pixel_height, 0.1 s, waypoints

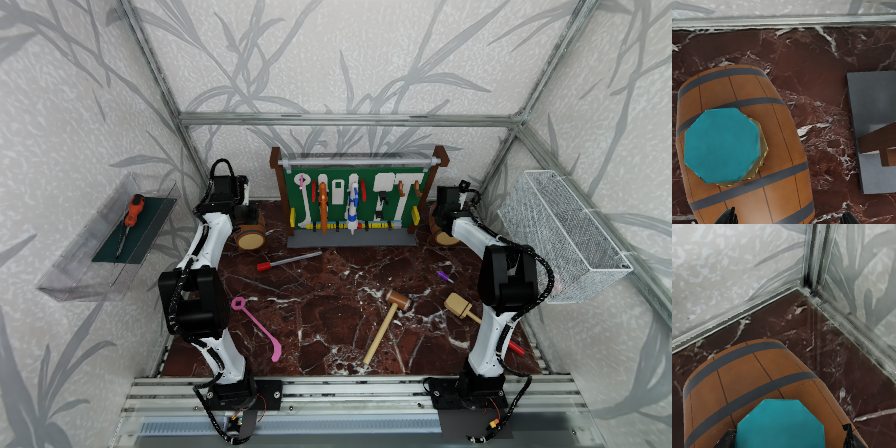R 435 730 671, 51 53 68, 81 -2 -59, 49. L -280 685 605, 2 75 66, 100 -1 -2, 46. Camera 883, 1 77 64, 100 -1 0

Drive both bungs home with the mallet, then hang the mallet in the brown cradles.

R457200207509499500501 L258221195500501500499
